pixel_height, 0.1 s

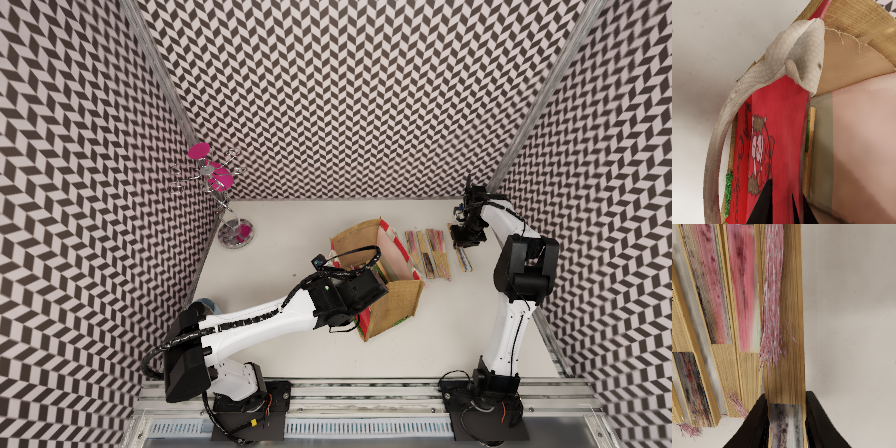R 423 801 557, 1 99 10, 100 -1 3, 25. L 25 679 350, 10 71 70, 74 -52 42, 12. Camera 872, -1 77 64, 100 1 0

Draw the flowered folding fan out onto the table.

R456250032502503501475 L349284193500500500488
